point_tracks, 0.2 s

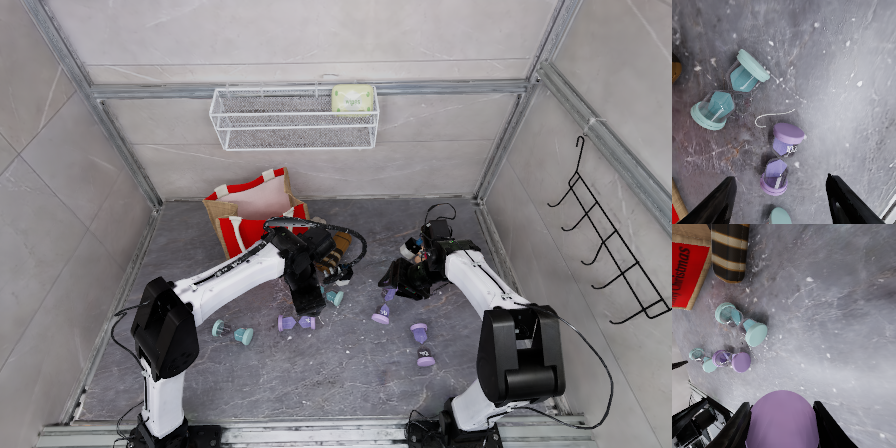R 137 162 867, -57 41 72, 80 49 36, 43. L -61 189 848, 15 60 78, 30 73 -62, 64. Camera 897, -1 -64 -77
0: (425.6, 273.4, 0.781)
1: (380.6, 282.4, 0.856)
2: (398.9, 292.8, 0.878)
10: (300.1, 276.8, 0.754)
11: (315.7, 315.2, 0.822)
12: (307.2, 286.0, 0.874)

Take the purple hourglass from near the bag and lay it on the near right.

0: (441.3, 274.2, 0.774)
1: (405.1, 293.0, 0.856)
2: (411.5, 295.9, 0.862)
10: (309.8, 278.5, 0.764)
11: (311.4, 319.4, 0.828)
12: (309.0, 288.9, 0.882)
